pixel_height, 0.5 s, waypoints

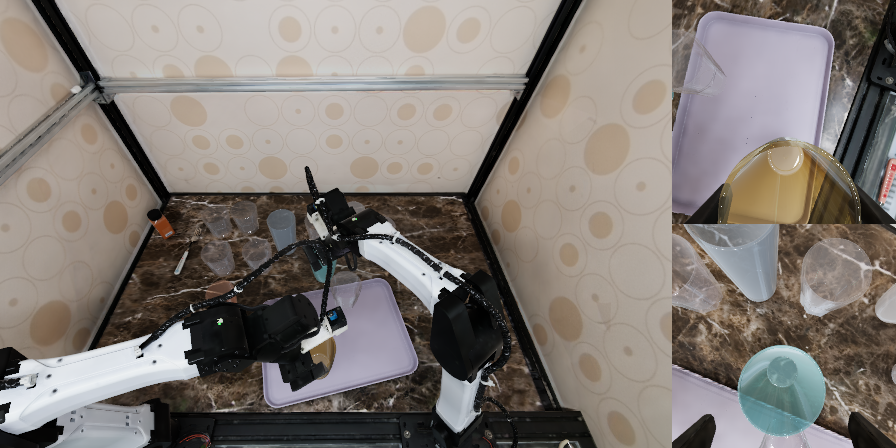R -22 643 450, -29 87 41, 82 0 57, 93. L -40 624 190, 47 86 20, 38 0 -92, 83. Camera 798, 0 77 64, 100 -1 0

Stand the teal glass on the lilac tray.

R326250155500500500501 L323354164500503499496
